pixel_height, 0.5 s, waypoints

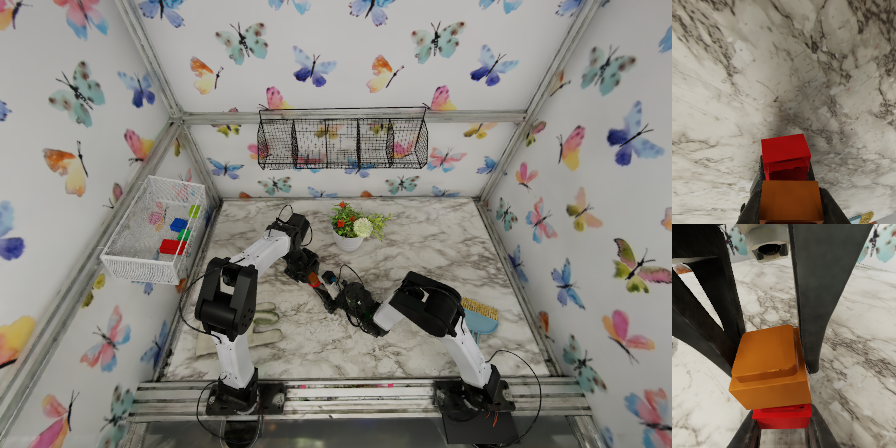R -57 863 433, -76 27 59, 61 0 79, 31. L -82 818 444, 32 95 -1, 60 -19 78, 31. Camera 897, 0 78 63, 100 0 0

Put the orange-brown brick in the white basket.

R320287029499501498469 L312274093504501497469
